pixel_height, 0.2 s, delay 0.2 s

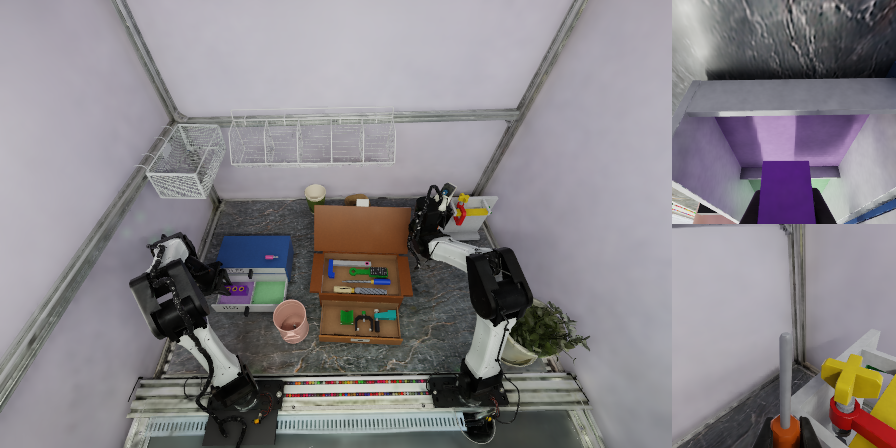R 362 664 643, 66 6 75, 74 8 -66, 14. L -360 819 398, 41 91 0, 0 -1 100, 24. Camera 888, -1 77 63, 100 1 0

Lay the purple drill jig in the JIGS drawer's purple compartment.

R447199229497499499486 L229291052502500501476
